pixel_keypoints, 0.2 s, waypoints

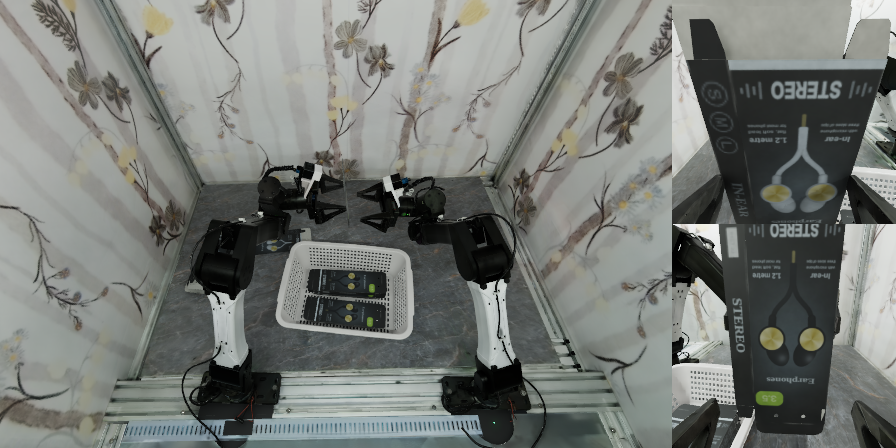R 78 -49 893, -99 0 -10, -6 -77 64, 94. L 14 -75 850, 100 -6 -7, 0 77 -63, 89. Camera 883, -2 -61 -79

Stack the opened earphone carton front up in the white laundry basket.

R566477499528501493522455502 L463464497506480499507440494
